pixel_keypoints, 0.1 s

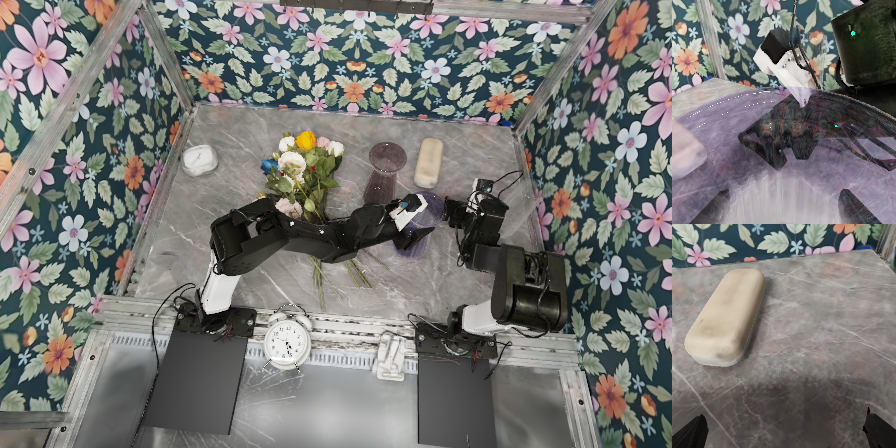R 361 -60 1006, 7 -58 81, 99 16 3, 94. L 217 -14 895, 91 -25 34, 39 82 -43, 67. Camera 946, 1 -46 -89

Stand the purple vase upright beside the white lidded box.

R638504496608462496647472496 L542500461589491475579469456
